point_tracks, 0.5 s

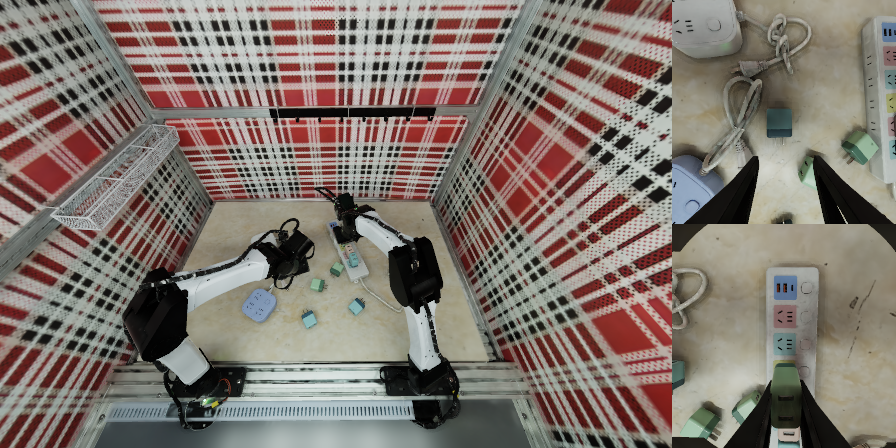R 34 55 871, -13 32 94, 94 -27 22, 26. L -146 154 789, 0 23 97, 95 -30 7, 58. Camera 796, -1 -64 -77
0: (350.5, 229.0, 0.758)
1: (339.3, 239.5, 0.866)
2: (349.9, 236.3, 0.876)
10: (288.5, 265.3, 0.672)
11: (305.9, 263.4, 0.792)
12: (285.1, 270.1, 0.786)

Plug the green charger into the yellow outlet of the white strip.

0: (350.7, 228.6, 0.759)
1: (342.7, 238.0, 0.870)
2: (347.4, 236.5, 0.874)
10: (288.4, 265.5, 0.672)
11: (305.4, 263.5, 0.792)
12: (284.4, 270.2, 0.786)
